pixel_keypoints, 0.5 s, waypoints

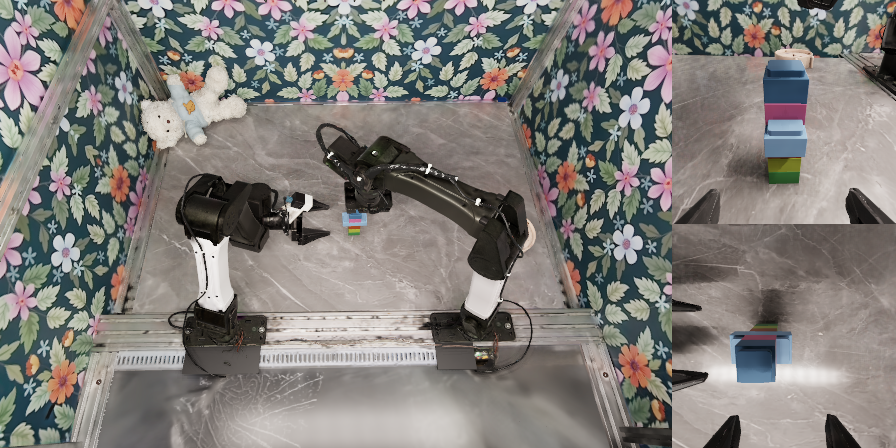R 71 -42 908, 1 26 97, 100 -6 0, 51. L -29 -10 1010, 99 2 11, 3 89 -46, 76. Camera 959, 0 -46 -89

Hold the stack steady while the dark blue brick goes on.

R534447491514473492546471493 L443494503488521501488471506
